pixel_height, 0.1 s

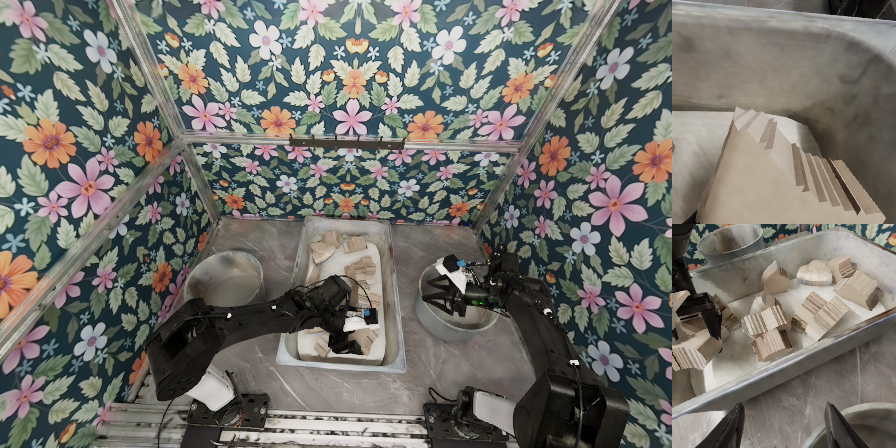R 265 644 366, -80 49 35, 46 12 88, 53. L 78 750 275, 70 70 -16, -10 -12 -99, 63. Camera 865, 1 72 69, 100 -1 0

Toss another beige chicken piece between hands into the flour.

R430292218499500501501 L359344104493502503499
